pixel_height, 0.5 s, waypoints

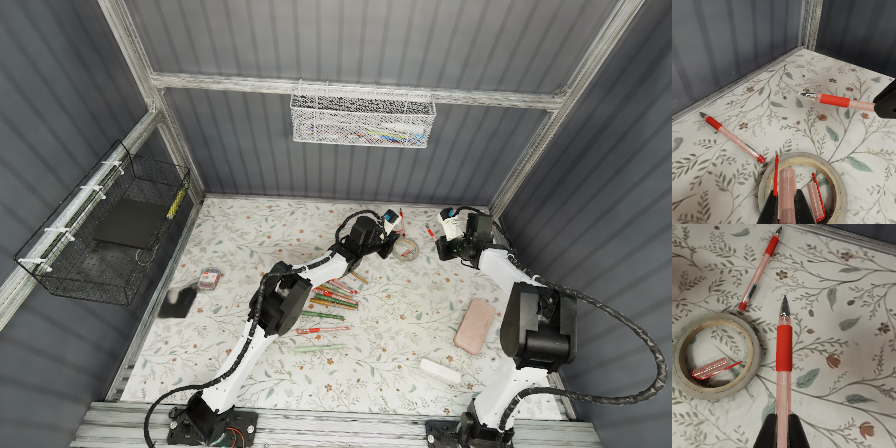R 353 779 565, -20 72 66, 95 -1 30, 8. L 212 776 592, 79 31 53, 57 -4 -82, 12. Camera 871, 2 77 63, 100 -2 0

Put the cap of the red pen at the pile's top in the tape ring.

R441242098503501499492 L405241052493483510488
